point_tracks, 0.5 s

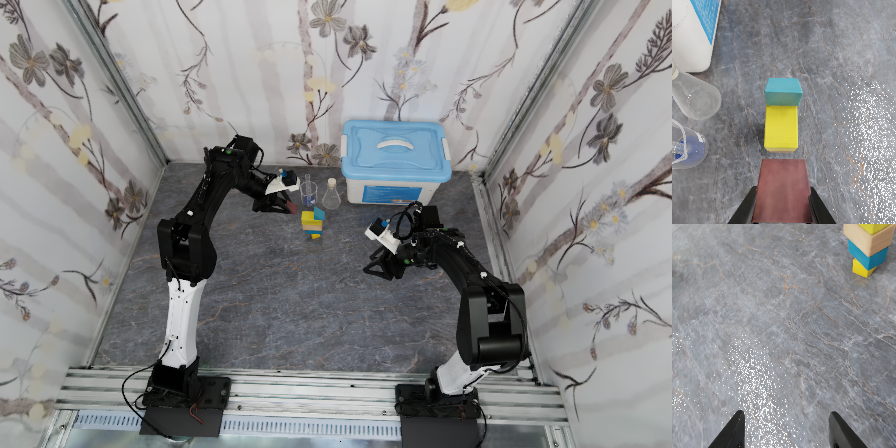R 94 105 938, -79 26 56, 38 -52 77, 50. L -141 -50 1007, 68 43 59, -5 83 -56, 29. Camera 974, 2 -54 -84
0: (412.3, 254.0, 0.870)
1: (367.3, 271.7, 0.911)
2: (375.2, 255.7, 0.965)
10: (252.2, 185.4, 0.936)
11: (285.7, 213.3, 0.994)
12: (287.8, 199.6, 1.021)

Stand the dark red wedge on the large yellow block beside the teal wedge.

0: (412.3, 254.0, 0.870)
1: (367.2, 271.7, 0.911)
2: (375.2, 255.7, 0.965)
10: (261.7, 186.5, 0.939)
11: (294.7, 212.7, 0.999)
12: (296.2, 201.9, 1.020)
